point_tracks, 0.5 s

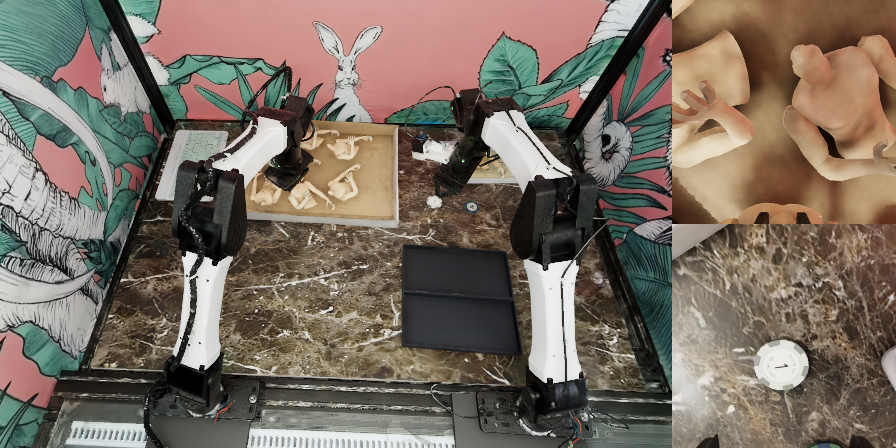R 260 -92 947, -14 45 88, 55 -71 45, 58. L -107 -101 971, -3 34 94, 60 -75 29, 13. Camera 831, -1 -54 -84
0: (467.4, 154.0, 0.841)
1: (438.7, 196.0, 0.929)
2: (452.7, 174.2, 0.964)
10: (287.9, 157.9, 0.858)
11: (296.1, 177.3, 0.976)
12: (287.5, 187.1, 0.966)

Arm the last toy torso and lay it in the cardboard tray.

0: (467.7, 153.5, 0.839)
1: (438.8, 195.4, 0.927)
2: (452.9, 173.4, 0.962)
10: (287.2, 161.4, 0.867)
11: (293.7, 182.6, 0.982)
12: (288.4, 188.4, 0.976)
